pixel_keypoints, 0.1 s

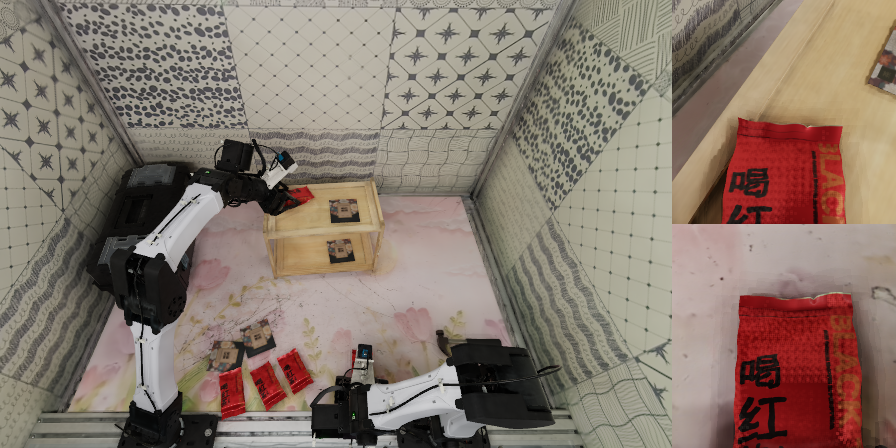R 58 382 800, 2 3 100, 100 7 -3, 72. L -126 -75 886, 65 8 75, 54 65 -53, 63. Camera 882, 2 -63 -78

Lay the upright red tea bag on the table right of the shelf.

R528774507509733506542737506 L407445473453472475438441480
